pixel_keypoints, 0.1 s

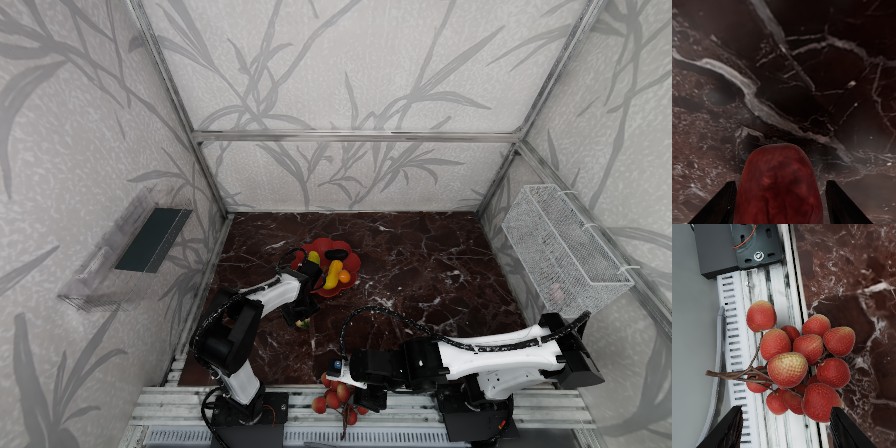R 46 401 672, -48 59 65, 14 -68 72, 58. L -114 311 908, -4 64 76, 81 -43 40, 61. Camera 907, 0 -67 -74

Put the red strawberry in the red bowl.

R547727500517774496520716504 L463617499475631497456648501
